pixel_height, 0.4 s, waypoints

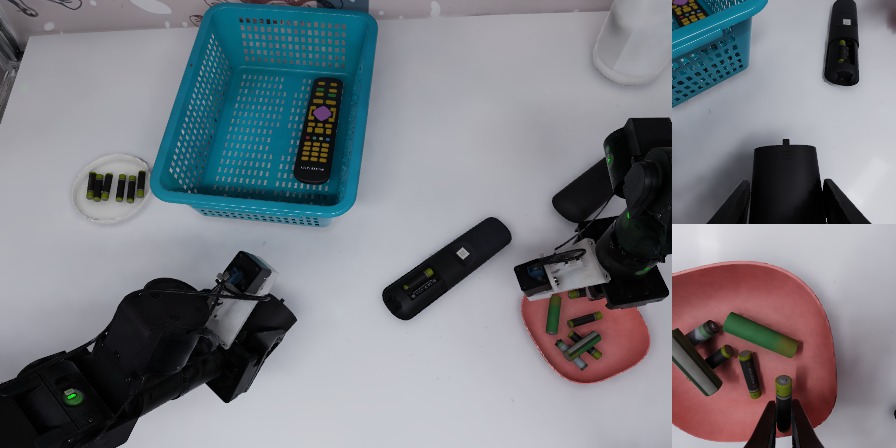R 294 682 270, 0 100 -1, -16 1 99, 9. L -111 641 217, 49 68 54, 74 -1 -67, 48. Camera 724, -3 88 47, 100 3 0

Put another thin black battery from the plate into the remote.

R560276077493564497491 L259324083500500500497
